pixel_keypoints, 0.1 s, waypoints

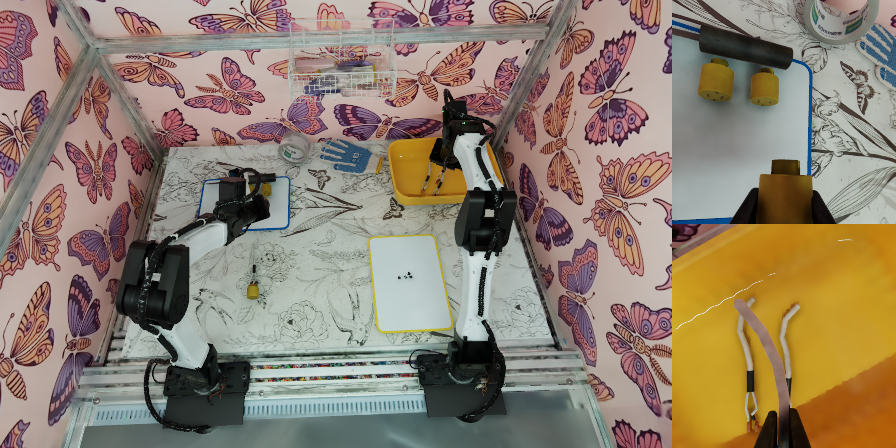R 332 -182 1111, 18 13 98, 91 37 -21, 7. L -211 -53 1062, 23 -24 94, 91 -28 -30, 31. Camera 974, -1 -51 -86

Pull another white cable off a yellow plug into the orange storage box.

R615406567609421559615423561 L392468544406454549400456536
